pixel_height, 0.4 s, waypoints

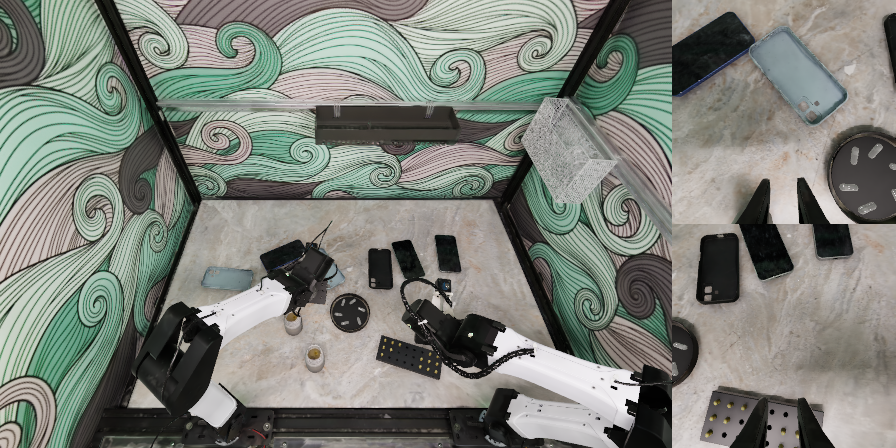R 235 778 344, 8 78 62, 99 1 -14, 22. L -66 805 454, 5 84 54, 99 1 -11, 22. Camera 908, 0 77 64, 100 0 0

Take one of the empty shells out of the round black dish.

R422348123480518503499 L338296091471520505499
